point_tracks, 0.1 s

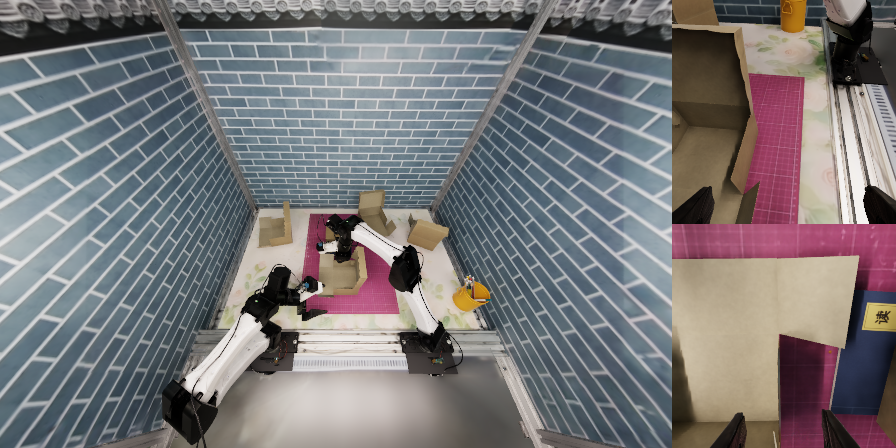R 17 156 891, -16 63 76, -2 -77 64, 47. L -51 278 704, 90 19 39, 11 76 -64, 94. Camera 884, 1 -64 -76
0: (344.6, 242.8, 0.800)
1: (339.9, 263.1, 0.870)
2: (339.4, 250.8, 0.913)
10: (290.4, 297.0, 0.657)
11: (323.4, 314.6, 0.667)
12: (321.4, 283.7, 0.740)

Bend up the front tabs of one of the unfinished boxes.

0: (344.0, 246.3, 0.823)
1: (338.9, 265.6, 0.893)
2: (338.5, 253.5, 0.935)
10: (290.3, 297.4, 0.658)
11: (323.2, 315.0, 0.668)
12: (321.1, 284.1, 0.741)
